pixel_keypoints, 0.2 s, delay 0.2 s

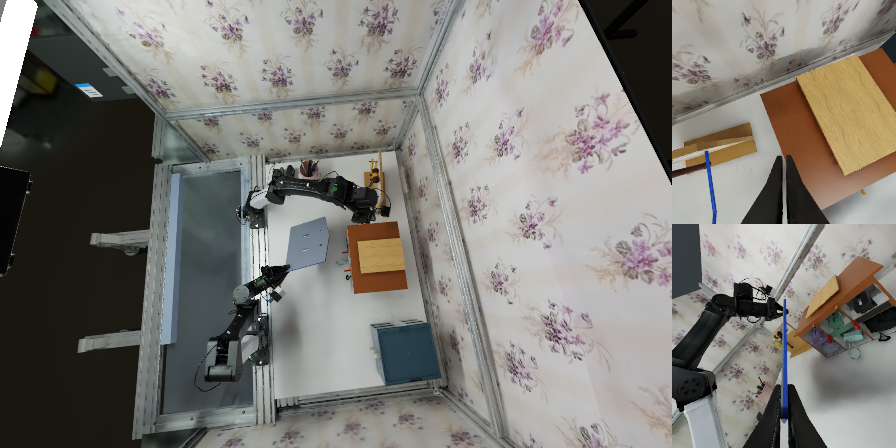R -189 173 1048, 86 -50 5, 36 68 64, 5. L 148 -21 1072, 58 39 71, -29 92 -27, 3. Camera 1279, 0 -27 -96

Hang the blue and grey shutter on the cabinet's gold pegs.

R418590483443563489445566478 L508469488520499489520487500
